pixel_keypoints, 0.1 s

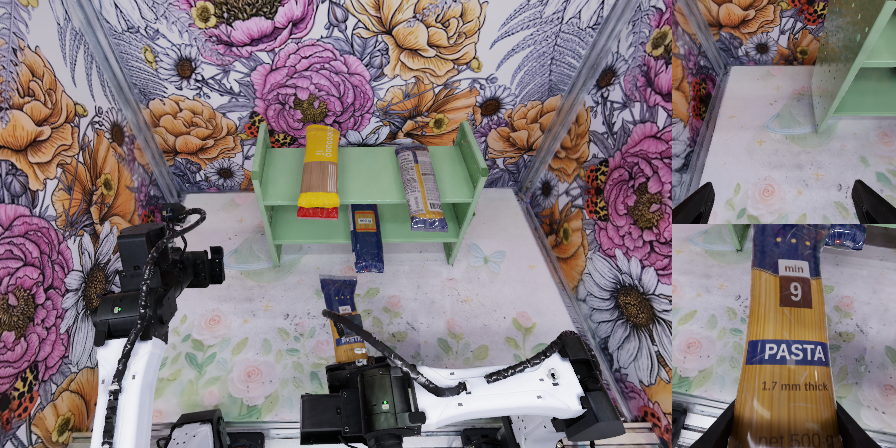R 30 255 675, -12 -4 99, 98 -14 11, 57. L -272 57 723, -2 -26 97, 100 -1 1, 94. Camera 894, 0 -64 -77

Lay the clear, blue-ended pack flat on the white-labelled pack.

R562698433530650446550645440 L335580500388543500332544500
